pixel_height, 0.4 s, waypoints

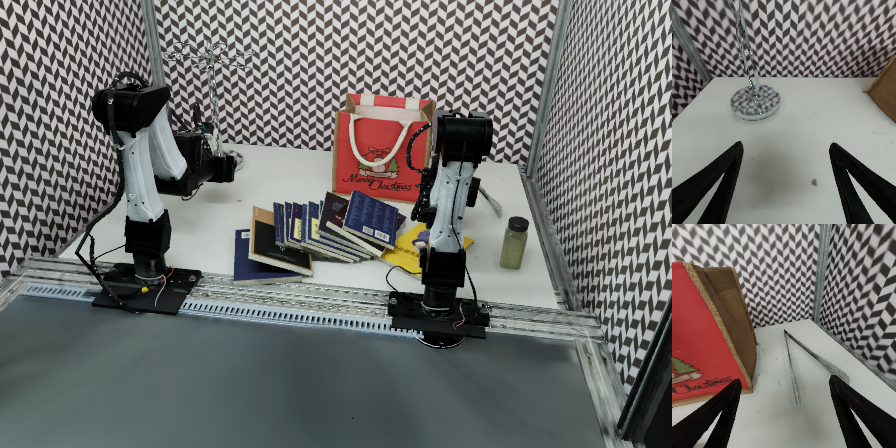R 292 606 1210, 35 12 93, 93 5 -36, 88. L -303 626 1333, 21 24 95, 98 -2 -21, 85. Camera 733, 1 52 85, 100 -1 0

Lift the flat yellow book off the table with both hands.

R450184120492485518494 L240164104483507498489
